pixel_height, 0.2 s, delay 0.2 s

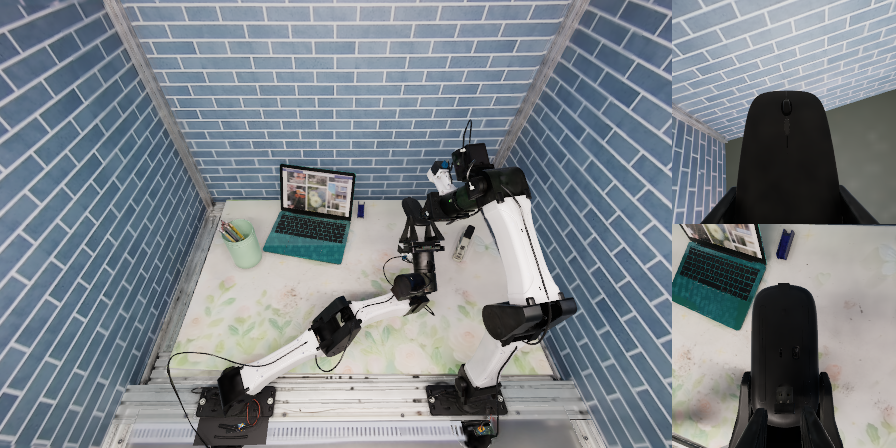R 242 558 519, -30 84 45, 95 22 22, 23. L 231 599 532, -6 -56 83, -96 -21 -21, 57. Camera 892, 0 75 66, 100 0 0

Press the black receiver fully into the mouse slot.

R428215334500500500499 L420221294500500500483
